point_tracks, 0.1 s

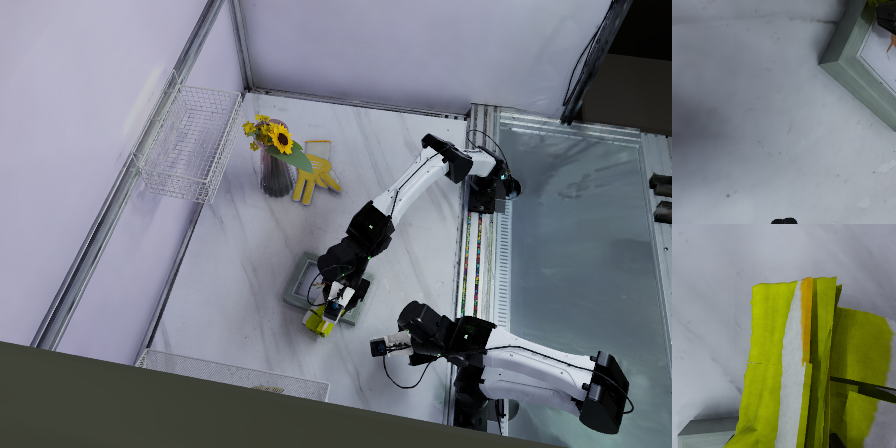R 0 198 1314, -28 79 54, -91 -39 10, 32. L 143 255 1259, -42 13 90, -15 -99 8, 0. Camera 1264, 0 -55 -84
0: (351.1, 270.1, 1.248)
1: (346.0, 312.7, 1.311)
2: (325.8, 303.6, 1.316)
10: (429.6, 340.1, 1.151)
11: (398.8, 332.9, 1.259)
12: (400.2, 341.8, 1.258)

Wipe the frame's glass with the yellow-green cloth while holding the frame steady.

0: (345.9, 275.4, 1.212)
1: (334.5, 321.0, 1.264)
2: (315.3, 310.9, 1.267)
10: (439.9, 335.0, 1.107)
11: (402.0, 322.7, 1.210)
12: (402.7, 331.9, 1.210)
